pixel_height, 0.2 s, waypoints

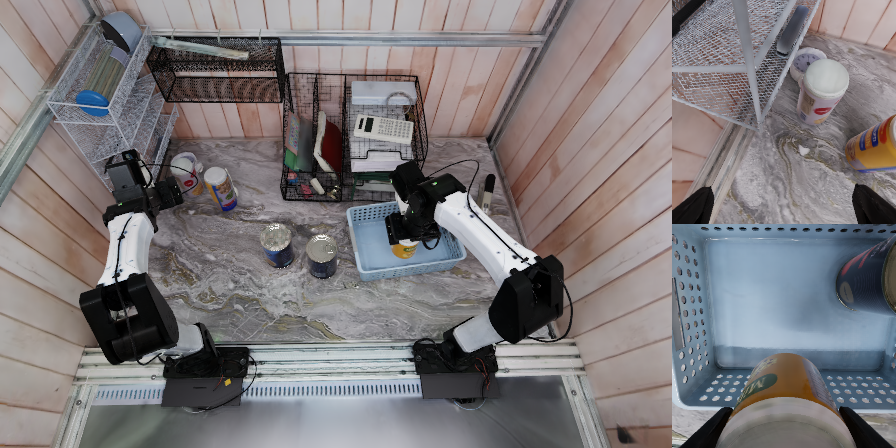R 181 788 454, -3 98 19, 99 -1 16, 66. L -454 751 556, -28 66 70, 93 0 37, 87. Camera 948, 1 85 53, 100 -1 0

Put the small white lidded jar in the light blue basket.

R417231171505508500485 L155193197501501500500
